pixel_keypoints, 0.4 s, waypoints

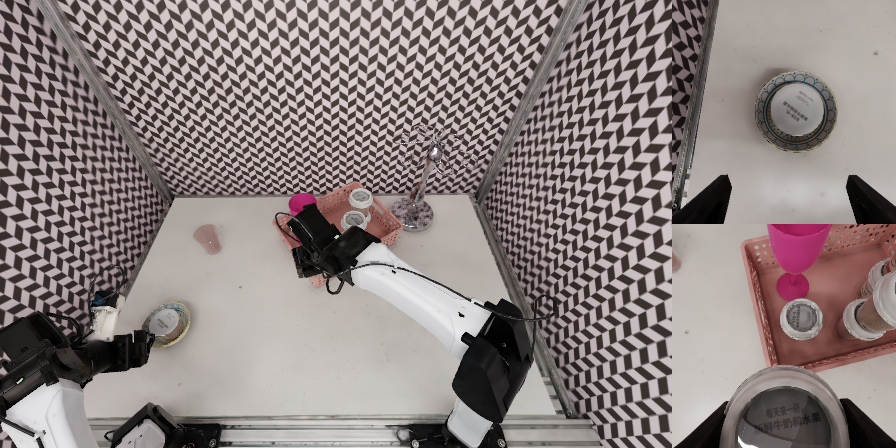R -44 76 707, -21 9 97, 94 -26 22, 72. L -438 247 633, -6 7 100, 100 -5 6, 79. Camera 793, -1 -64 -77

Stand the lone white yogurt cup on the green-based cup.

R492530550467539545500524540 L250712484323675484271679490
